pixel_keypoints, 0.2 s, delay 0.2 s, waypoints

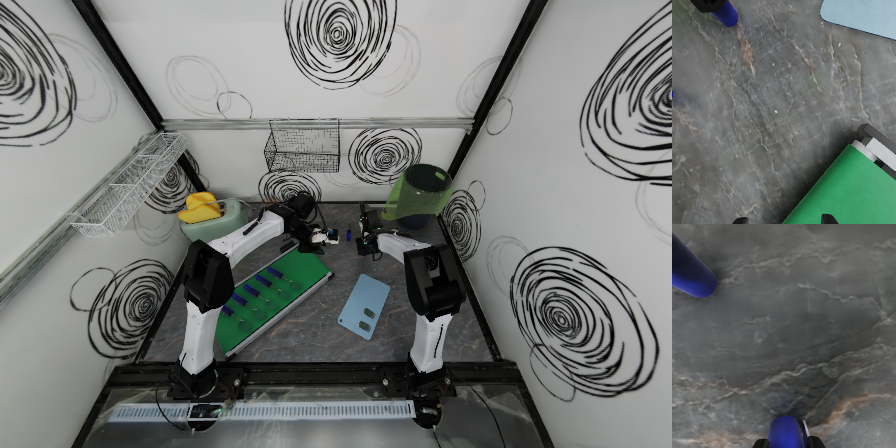R 123 98 897, -6 24 97, 99 -14 10, 20. L -51 91 812, 52 52 68, -14 84 -53, 35. Camera 801, 0 -64 -77

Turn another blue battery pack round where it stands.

R536530501527535502531534500 L469511512490544500493521507
